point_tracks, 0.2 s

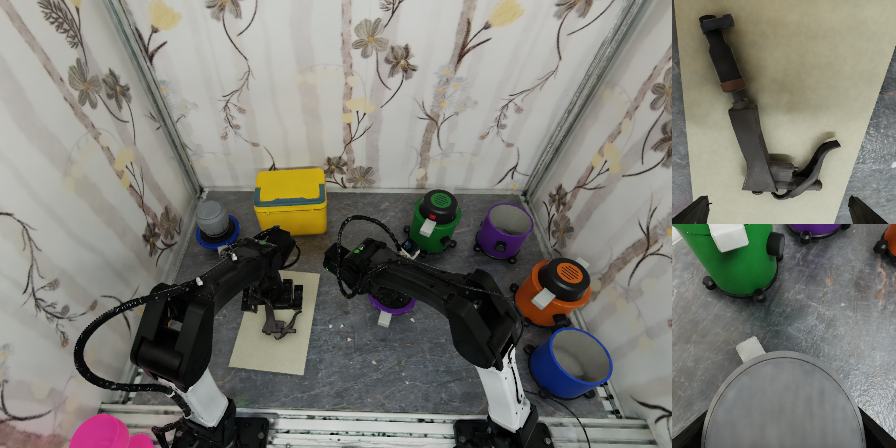R 153 136 907, 54 9 83, 62 62 -47, 88. L -152 214 916, 2 63 77, 100 -3 -1, 99. Camera 920, -1 -63 -77
0: (375.1, 279.6, 0.807)
1: (382.0, 263.4, 0.933)
2: (412.0, 293.1, 0.882)
10: (268.7, 284.4, 0.823)
11: (299.8, 307.4, 0.916)
12: (253.1, 308.6, 0.917)

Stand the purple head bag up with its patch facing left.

0: (376.2, 281.9, 0.812)
1: (387.5, 267.2, 0.931)
2: (413.1, 291.4, 0.885)
10: (268.7, 284.4, 0.823)
11: (299.8, 307.5, 0.916)
12: (253.1, 308.6, 0.917)
